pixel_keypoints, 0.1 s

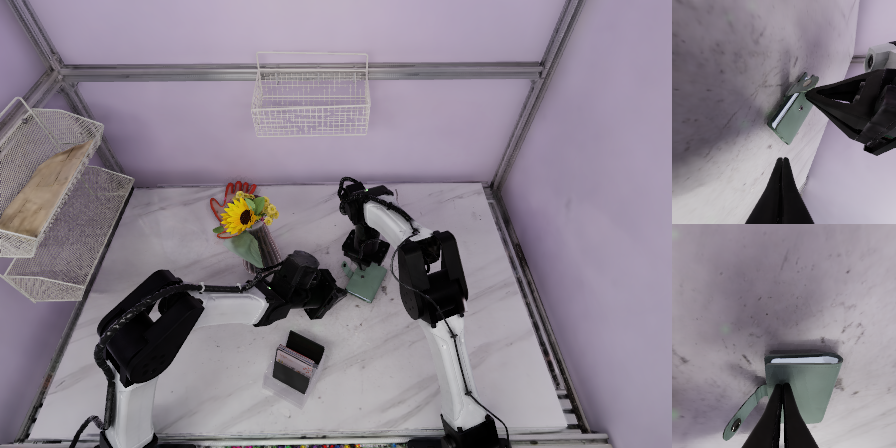R 71 107 1004, -2 63 77, 89 36 -27, 0. L 13 166 934, 67 10 73, 52 -78 -36, 0. Camera 882, 0 -63 -78

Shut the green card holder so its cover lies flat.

R532520499525561498532565498 L469605500509597498502608501
